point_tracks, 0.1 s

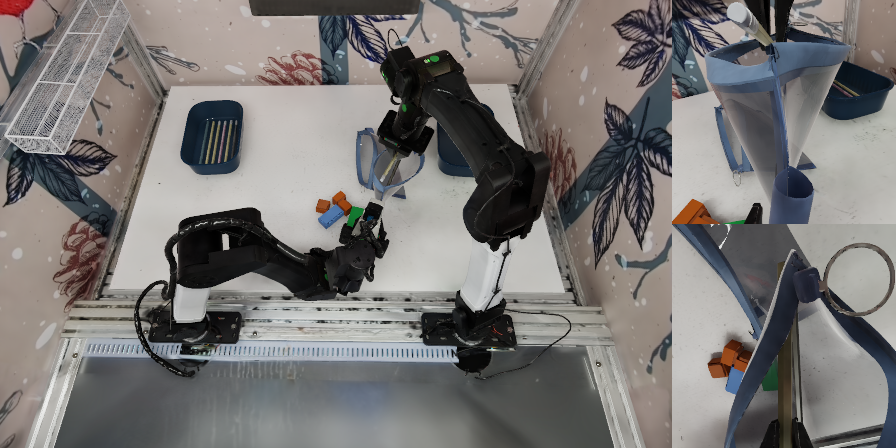R 134 -154 844, -8 37 92, 88 46 -11, 6. L 89 -25 858, 36 -76 54, 93 36 -11, 14. Camera 882, -2 -47 -88
0: (410.6, 120.7, 0.733)
1: (391.4, 151.9, 0.845)
2: (401.8, 157.0, 0.842)
10: (357.8, 255.9, 0.793)
11: (382.5, 215.8, 0.856)
12: (368.3, 210.3, 0.860)

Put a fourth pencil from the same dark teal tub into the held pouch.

0: (405.8, 127.8, 0.753)
1: (391.6, 155.6, 0.868)
2: (399.6, 159.1, 0.865)
10: (358.0, 256.1, 0.793)
11: (379.7, 214.8, 0.856)
12: (371.4, 211.6, 0.859)
